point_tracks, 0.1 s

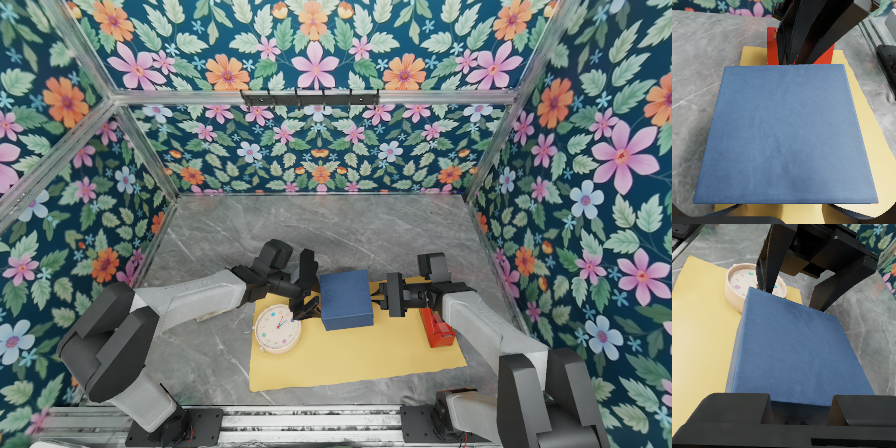R 104 197 762, -84 17 51, -1 -96 29, 10. L -47 213 769, 83 34 44, 6 74 -67, 69. Camera 806, 0 -63 -78
0: (419.6, 296.3, 0.700)
1: (375.2, 303.8, 0.757)
2: (374.6, 292.1, 0.766)
10: (277.6, 292.7, 0.716)
11: (319.0, 318.8, 0.739)
12: (318.3, 288.4, 0.799)

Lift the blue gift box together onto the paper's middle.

0: (424.7, 311.7, 0.691)
1: (378.5, 319.5, 0.741)
2: (377.7, 307.6, 0.750)
10: (286.0, 300.5, 0.694)
11: (330.5, 325.1, 0.713)
12: (329.3, 291.8, 0.769)
